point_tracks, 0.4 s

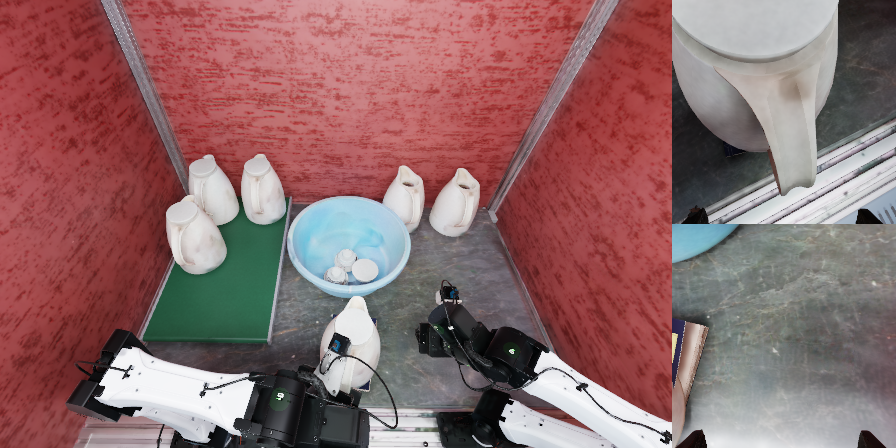R 234 261 748, -14 12 98, 99 5 13, 67. L 0 315 609, 31 14 94, 90 28 -34, 68. Camera 867, 3 -67 -74
0: (459.3, 345.4, 0.630)
1: (415.7, 332.4, 0.742)
2: (450.1, 332.5, 0.754)
10: (312.5, 410.6, 0.496)
11: (356.7, 395.1, 0.594)
12: (316.5, 374.5, 0.624)

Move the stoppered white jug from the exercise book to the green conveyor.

0: (449.6, 308.4, 0.656)
1: (407.2, 300.6, 0.766)
2: (440.4, 298.1, 0.782)
10: (314.8, 412.0, 0.496)
11: (361.5, 390.8, 0.592)
12: (319.6, 376.0, 0.623)
